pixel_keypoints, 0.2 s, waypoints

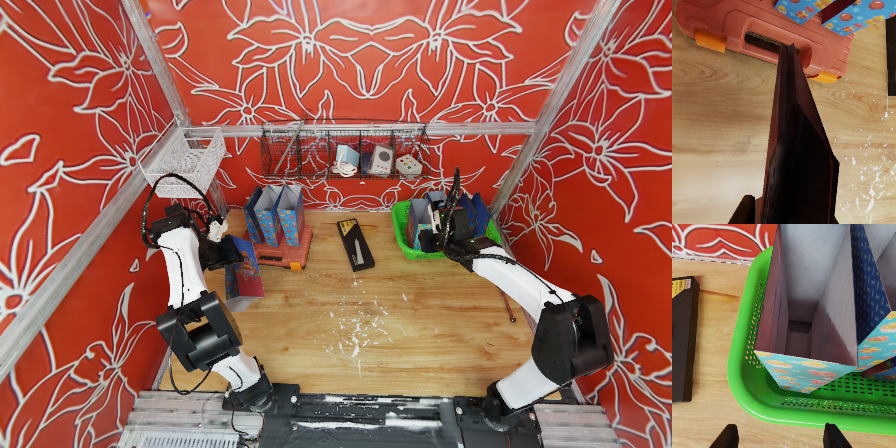R 293 40 891, -9 -10 99, 99 -8 8, 50. L -288 105 807, 33 34 88, 92 -33 -22, 30. Camera 881, -2 -67 -74

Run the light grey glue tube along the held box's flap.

R599531510571525510595523509 L373537472415542474403549478
